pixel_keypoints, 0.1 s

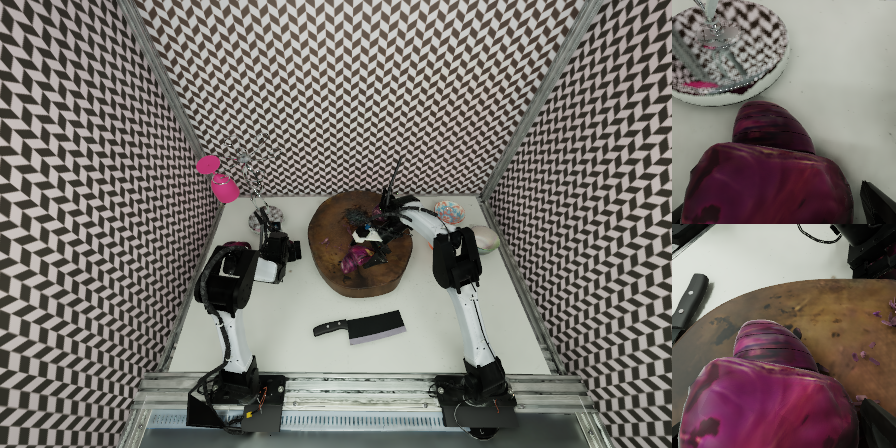R 81 102 921, -73 63 26, -39 -70 59, 94. L -200 83 1037, -9 -26 96, 99 -11 6, 93. Camera 882, -2 -62 -78

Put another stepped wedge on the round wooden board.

R552512500532565500517526500 L444552501464531501431536500
